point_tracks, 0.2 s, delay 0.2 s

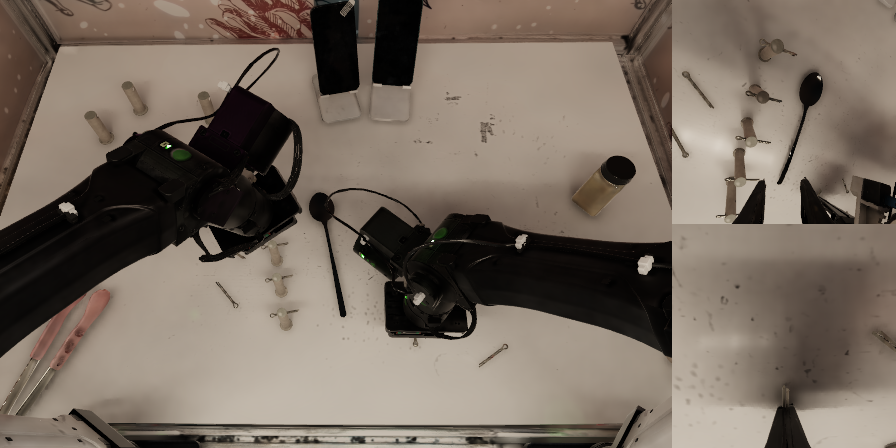R 114 144 691, 1 46 89, 100 1 -1, 3. L -79 -2 631, 21 15 97, 83 -55 -10, 24. Camera 700, -1 -44 -90
0: (429.5, 297.7, 0.585)
1: (407.7, 324.7, 0.691)
2: (423.6, 324.9, 0.691)
10: (237.9, 205.7, 0.515)
11: (289.4, 213.2, 0.629)
12: (261.6, 231.8, 0.634)

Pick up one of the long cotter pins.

0: (428.6, 298.2, 0.588)
1: (407.6, 324.6, 0.695)
2: (421.6, 324.8, 0.694)
10: (238.0, 205.9, 0.515)
11: (289.3, 213.3, 0.629)
12: (261.7, 231.8, 0.634)
